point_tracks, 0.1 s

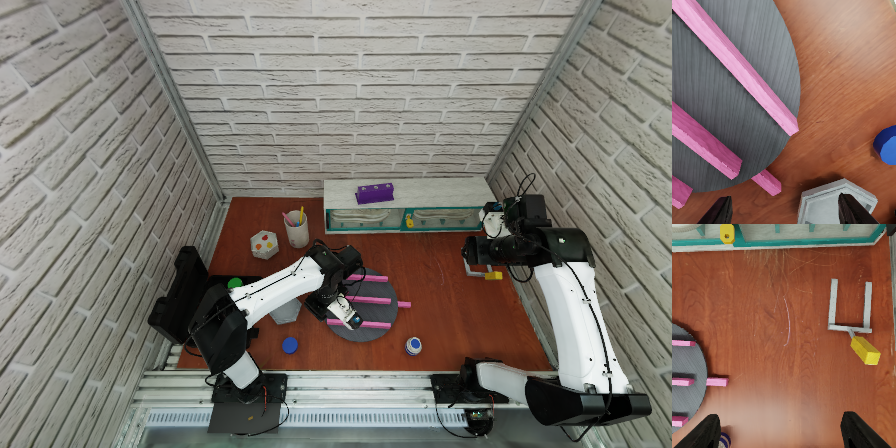R 370 74 695, 0 16 99, 100 0 0, 70. L -25 242 786, -1 63 78, -67 57 -47, 63. Camera 879, 0 -63 -78
0: (509.1, 249.3, 0.577)
1: (462.2, 252.5, 0.695)
2: (497.2, 252.6, 0.695)
10: (326.4, 289.1, 0.693)
11: (317.2, 317.8, 0.767)
12: (336.8, 297.2, 0.806)

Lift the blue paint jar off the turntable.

0: (509.1, 249.3, 0.577)
1: (462.1, 252.5, 0.695)
2: (497.2, 252.6, 0.695)
10: (341.7, 292.6, 0.680)
11: (330.7, 320.8, 0.755)
12: (351.6, 300.7, 0.791)
